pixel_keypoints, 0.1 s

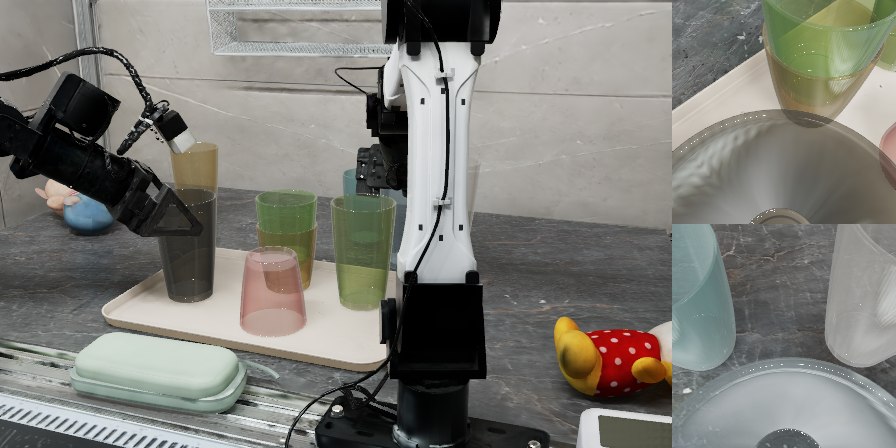R 108 -47 1069, 15 37 92, 98 6 -18, 91. L -204 -8 943, 73 43 53, 45 28 -85, 91. Camera 403, 0 -95 -31

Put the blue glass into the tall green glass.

R567398500534450500611455500 L234401475333484475310450481
